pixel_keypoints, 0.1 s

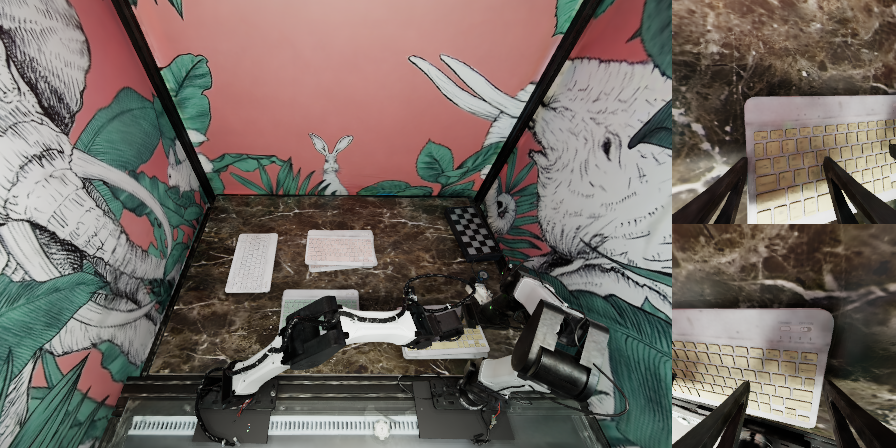R 409 302 844, -23 62 75, 97 13 19, 74. L 230 306 835, 18 24 95, 98 -15 -15, 78. Camera 869, 1 -64 -77

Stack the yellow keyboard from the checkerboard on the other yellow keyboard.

R662627501624650500649654497 L578660508590650509560654506
